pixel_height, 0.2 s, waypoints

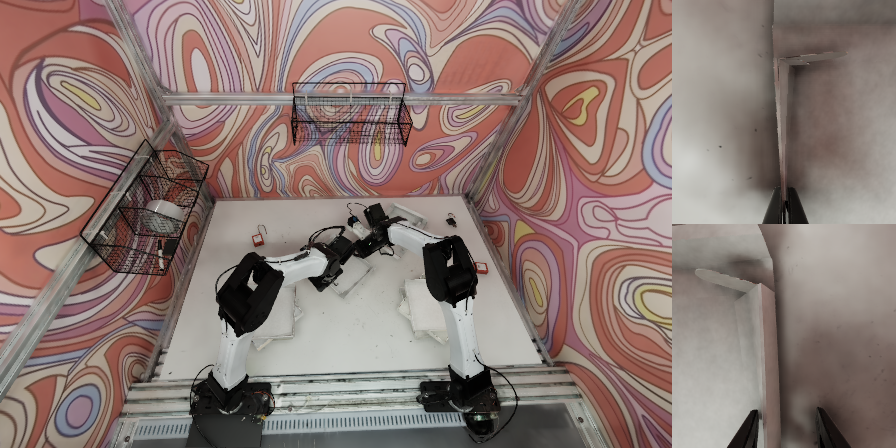R 91 853 584, -40 88 23, 74 16 66, 37. L -36 851 469, -12 93 34, 75 -14 65, 5. Camera 871, 1 77 64, 100 -1 0

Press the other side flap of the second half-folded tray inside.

R358251021500500501501 L323278020500500500495
